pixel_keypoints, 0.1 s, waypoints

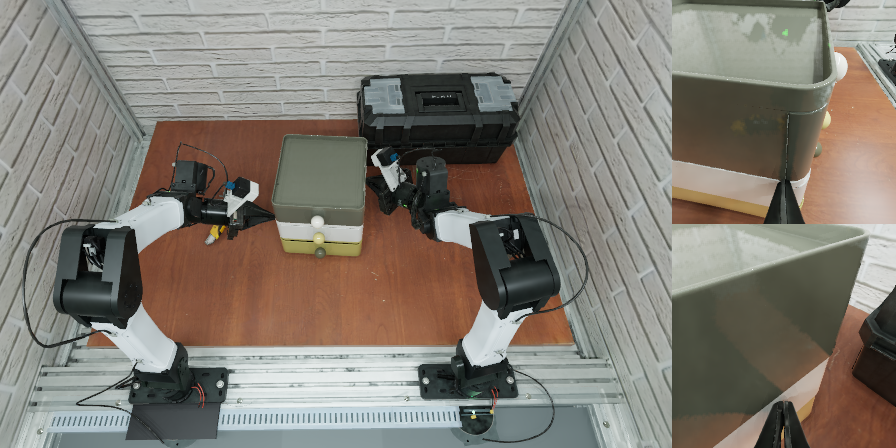R 85 -102 961, -70 -35 63, 67 -64 39, 0. L -153 -17 899, 94 8 32, 11 85 -52, 0. Camera 908, -2 -51 -86

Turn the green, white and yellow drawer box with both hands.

R574458496529439492534432492 L378481498433494496433483496
